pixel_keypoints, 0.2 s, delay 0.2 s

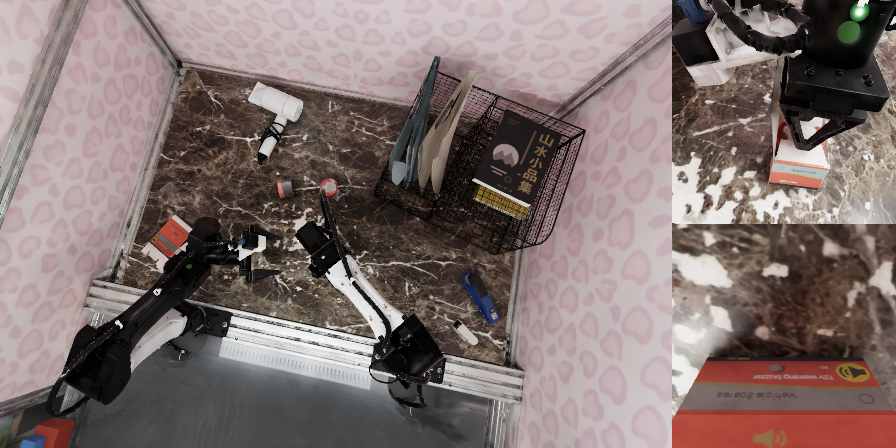R -10 116 1006, 2 18 98, 100 -2 -1, 36. L -153 79 938, 95 6 31, 6 93 -36, 86. Camera 1068, 0 -18 -98

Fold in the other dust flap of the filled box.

R498561472487560476504559479 L394542498443570501442514492
